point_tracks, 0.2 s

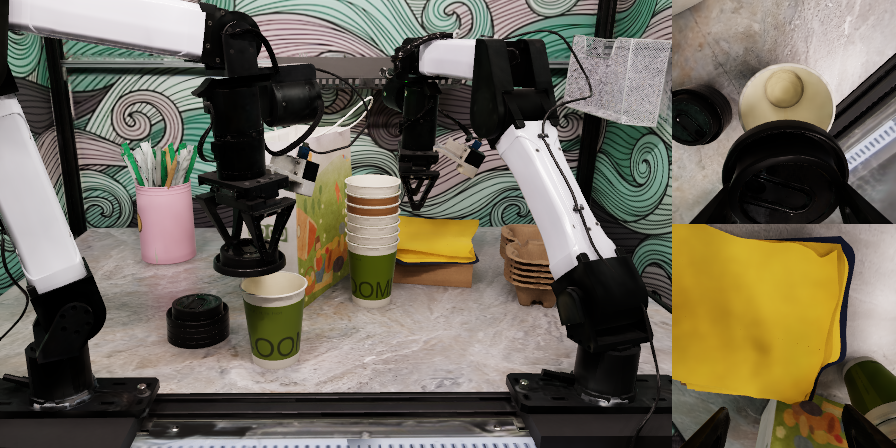R 140 -50 1055, -1 94 35, -6 35 -93, 79. L -107 25 733, 5 94 33, 71 20 -68, 71. Camera 403, 0 -96 -28
0: (418.8, 129.3, 1.013)
1: (412.8, 187.8, 1.102)
2: (416.4, 205.0, 1.009)
10: (239.5, 148.8, 0.694)
11: (272.7, 252.7, 0.702)
12: (227.7, 236.5, 0.763)

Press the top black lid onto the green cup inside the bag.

0: (420.7, 131.6, 1.013)
1: (416.1, 191.5, 1.098)
2: (419.7, 207.2, 1.004)
10: (239.5, 148.9, 0.693)
11: (271.9, 252.6, 0.703)
12: (228.3, 236.8, 0.762)
